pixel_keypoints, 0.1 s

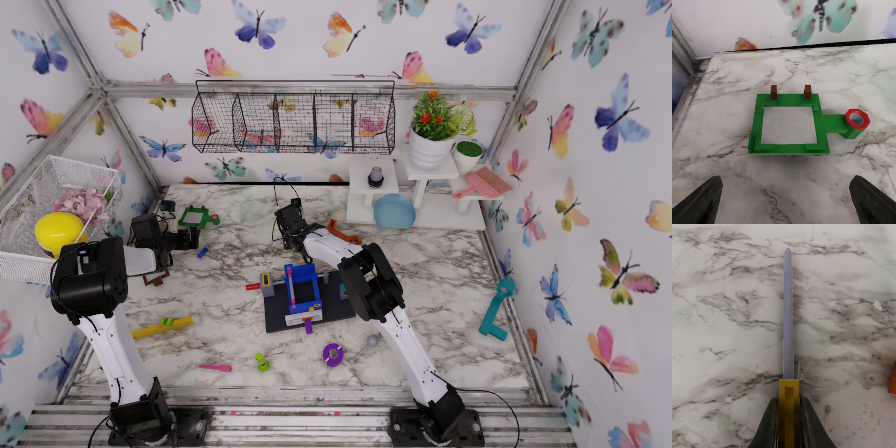R -113 34 1072, -10 -6 99, 99 -11 10, 14. L -479 17 1048, 0 -34 94, 100 6 2, 95. Camera 881, 1 -63 -77

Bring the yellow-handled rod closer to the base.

R465525508462519507468518506 L330531500367509500328506500
